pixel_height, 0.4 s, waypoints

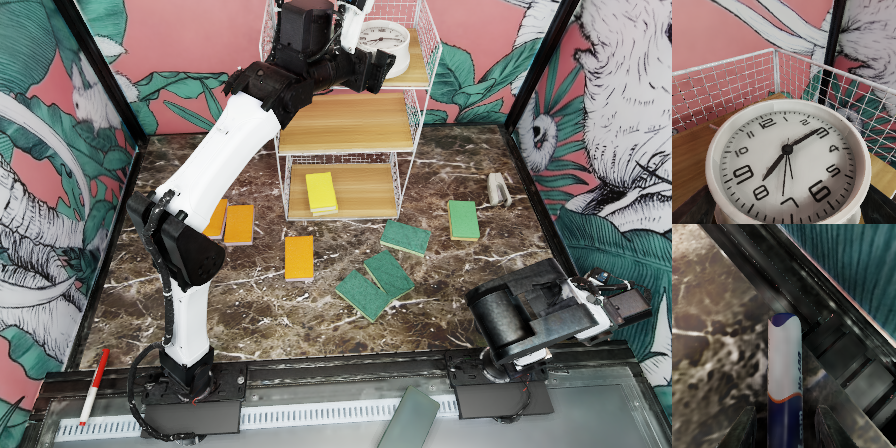R 512 820 323, 34 83 44, 80 0 -61, 39. L 59 388 637, 61 24 76, 78 -1 -62, 89. Camera 838, 0 82 57, 100 0 0

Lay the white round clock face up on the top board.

R564314018500500500499 L370051452501502501486
